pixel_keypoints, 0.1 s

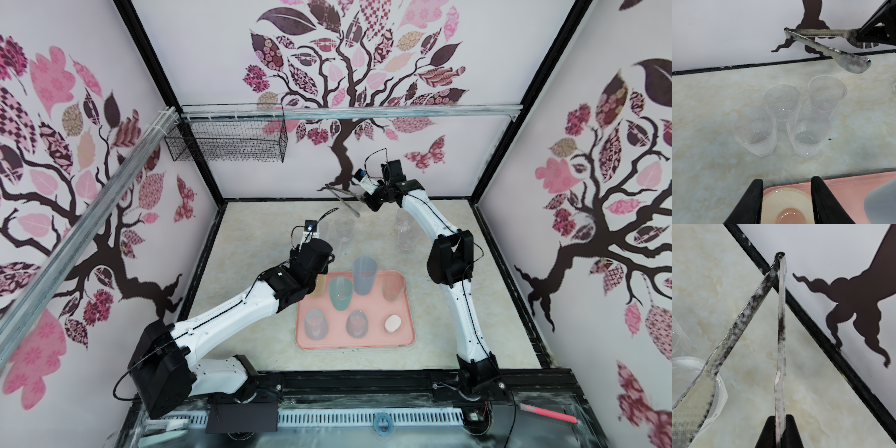R 104 -97 1028, -53 3 85, 56 -73 38, 6. L -68 71 805, 4 -35 94, 100 8 -1, 32. Camera 896, -1 -64 -77

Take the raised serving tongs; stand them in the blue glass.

R549456396525467410528465408 L483567479496521463475517454
